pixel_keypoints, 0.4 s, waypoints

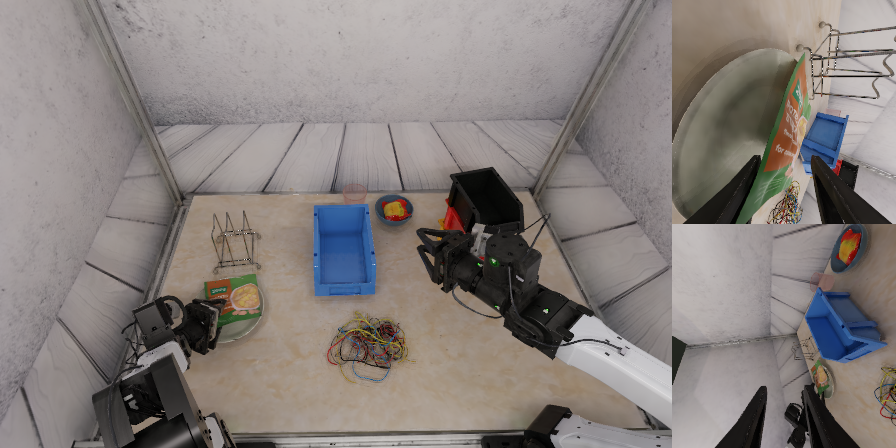R 167 34 718, -55 -44 71, 14 80 59, 40. L -272 209 884, 30 -19 93, 20 -94 -26, 50. Camera 867, 0 -66 -75

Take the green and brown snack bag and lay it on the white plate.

R638577500587506498587546502 L345671475383624490376671476
